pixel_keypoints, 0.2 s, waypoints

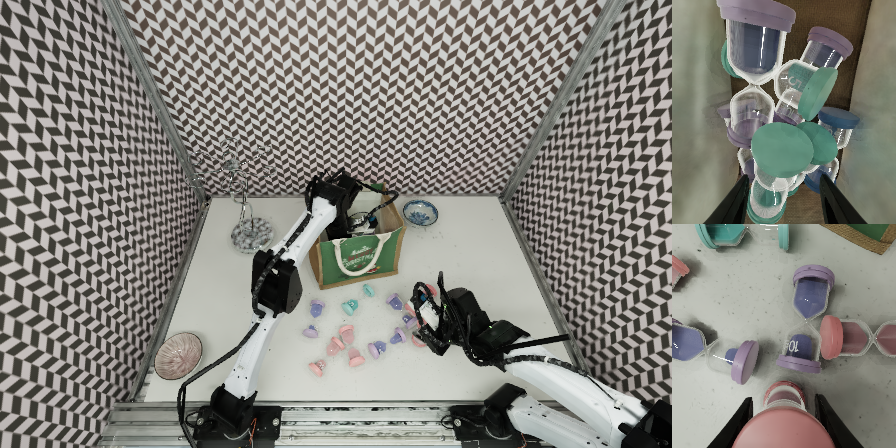R 225 273 829, -41 21 89, 70 -55 45, 40. L 16 60 960, 13 53 84, 24 80 -55, 52. Camera 883, -1 -63 -77

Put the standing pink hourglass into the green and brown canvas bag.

R626642437586647452595632441 L498482440510527456502490453
